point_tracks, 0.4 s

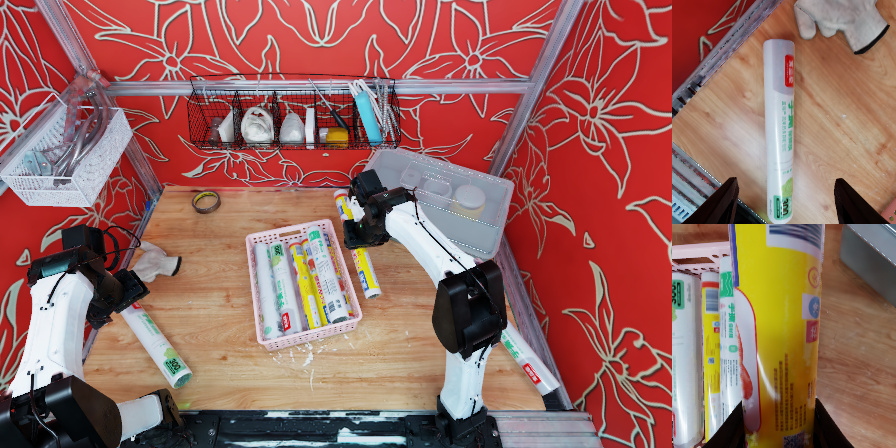R 50 46 893, -25 35 90, 95 -10 30, 38. L -468 182 770, -18 47 87, 69 -57 45, 70. Camera 874, -1 -64 -77
0: (371.5, 226.0, 0.784)
1: (344.9, 243.4, 0.884)
2: (366.0, 240.7, 0.902)
10: (102.8, 289.7, 0.666)
11: (143.9, 292.9, 0.790)
12: (104.6, 320.2, 0.750)

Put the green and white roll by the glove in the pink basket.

0: (371.5, 226.0, 0.784)
1: (347.6, 243.1, 0.886)
2: (363.4, 241.0, 0.899)
10: (104.3, 294.1, 0.668)
11: (145.4, 299.0, 0.791)
12: (105.5, 326.6, 0.748)
